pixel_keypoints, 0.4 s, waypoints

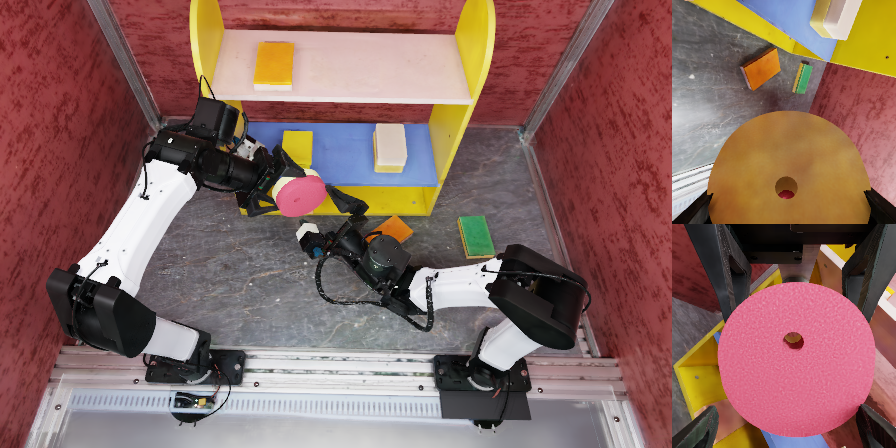R -36 -32 805, -63 -72 30, 55 -68 -47, 90. L -89 -66 778, 73 20 65, 60 -64 -47, 81. Camera 923, 2 -53 -85

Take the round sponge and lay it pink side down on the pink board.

R581532381515490386562424413 L401369351480369368444406394
